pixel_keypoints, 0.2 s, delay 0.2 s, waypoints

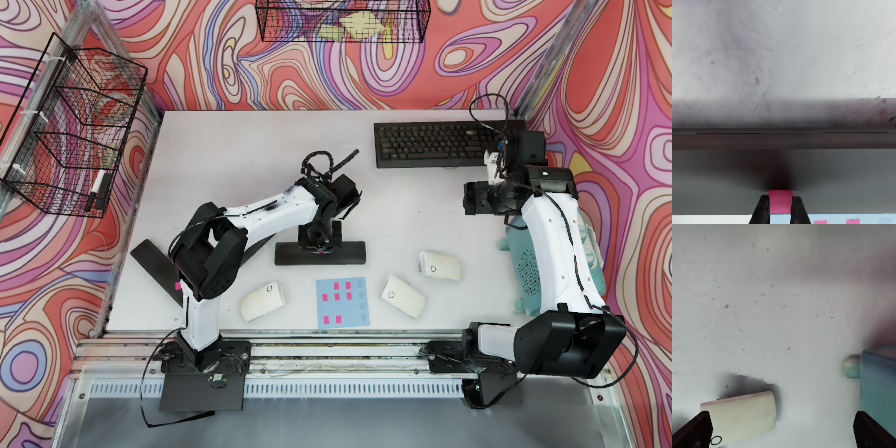R 326 -46 851, 1 7 100, 100 0 -1, 80. L -36 62 977, 1 47 88, 100 -1 -1, 11. Camera 945, -1 -46 -89

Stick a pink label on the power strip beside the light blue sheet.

R673457499626469498669469500 L483507505489539504482540504
